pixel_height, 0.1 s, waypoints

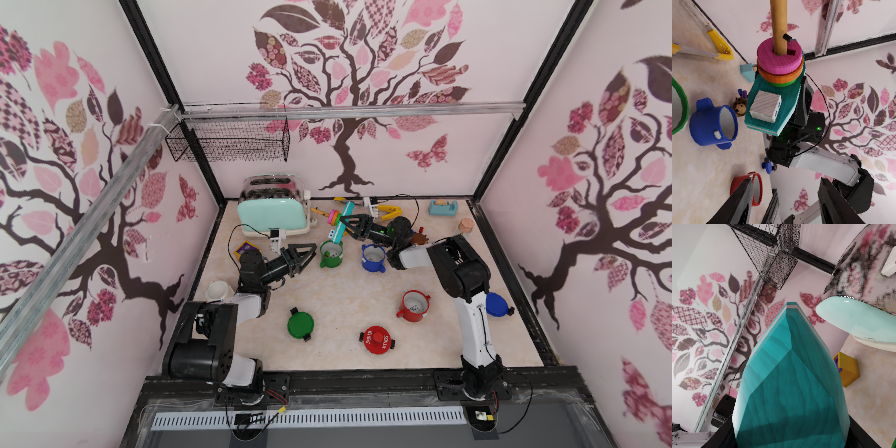R 18 675 579, -95 -19 26, -6 90 43, 58. L -81 677 465, 85 1 53, 13 -97 -19, 44. Camera 879, -1 76 65, 100 1 0

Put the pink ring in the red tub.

R344218226507502500459 L307246211500489500502
